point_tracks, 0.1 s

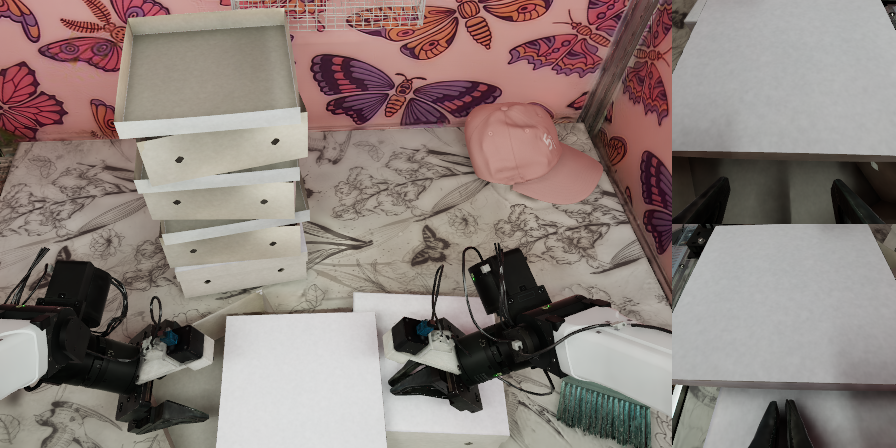R 82 203 750, -80 42 43, -5 -76 64, 8. L -171 204 748, 76 35 54, 5 80 -59, 74. Camera 803, 1 -62 -78
0: (487.1, 353.9, 0.698)
1: (402.1, 395.6, 0.741)
2: (399.3, 374.6, 0.759)
10: (107.0, 365.1, 0.683)
11: (196.4, 424.0, 0.720)
12: (202.7, 351.6, 0.776)

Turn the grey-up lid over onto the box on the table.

0: (486.2, 353.1, 0.697)
1: (401.0, 392.3, 0.743)
2: (398.7, 372.1, 0.760)
10: (108.1, 367.5, 0.683)
11: (198.6, 427.7, 0.714)
12: (205.4, 355.2, 0.773)
